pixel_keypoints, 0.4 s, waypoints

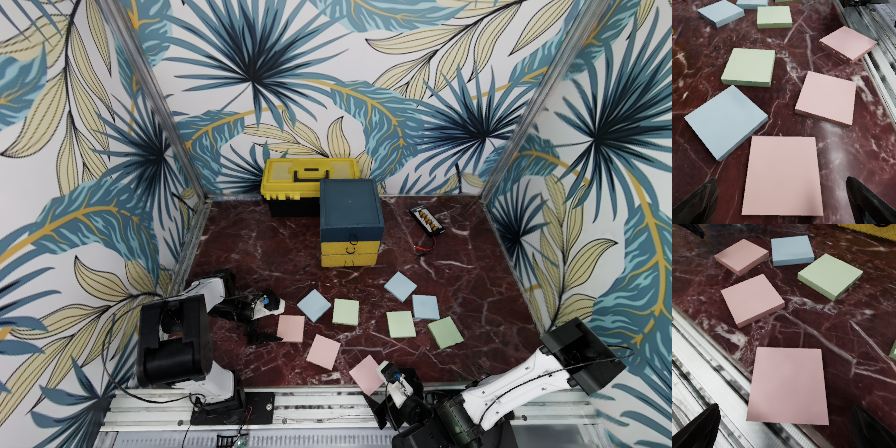R 113 402 737, -55 -11 83, 76 -47 44, 93. L -157 274 825, 80 38 46, -2 78 -63, 93. Camera 882, 2 -62 -78

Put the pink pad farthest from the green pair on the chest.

R585783501530760504565710501 L404631499442680495447617502
